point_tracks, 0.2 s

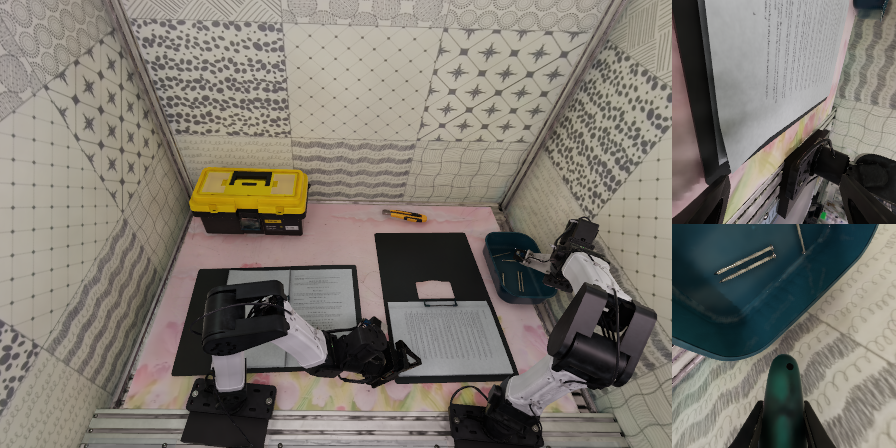R 609 137 909, 50 28 82, 41 -91 6, 26. L 167 349 822, 82 32 47, 56 -62 -55, 80. Camera 902, 3 -67 -75
0: (564.9, 266.9, 0.811)
1: (559.0, 282.9, 0.908)
2: (565.4, 267.1, 0.911)
10: (366.2, 361.0, 0.766)
11: (419.1, 359.4, 0.794)
12: (391.4, 375.4, 0.849)

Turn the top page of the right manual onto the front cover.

0: (564.8, 266.9, 0.811)
1: (560.8, 278.3, 0.908)
2: (563.5, 271.5, 0.910)
10: (366.1, 362.4, 0.771)
11: (418.4, 360.8, 0.801)
12: (390.3, 376.8, 0.856)
